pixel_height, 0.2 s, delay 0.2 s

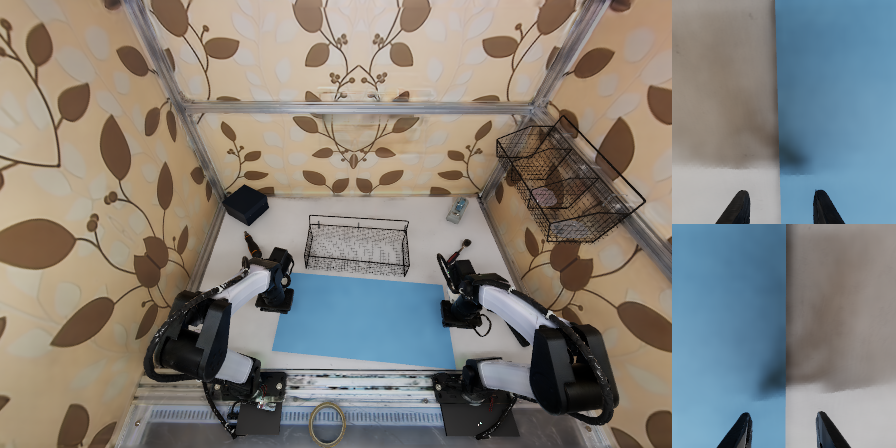R 349 849 300, 1 100 -2, 100 -1 -10, 36. L -183 847 347, -1 100 1, 99 1 -10, 35. Camera 880, 0 77 63, 100 0 0

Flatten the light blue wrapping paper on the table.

R449323014504500500501 L281308013503500499501
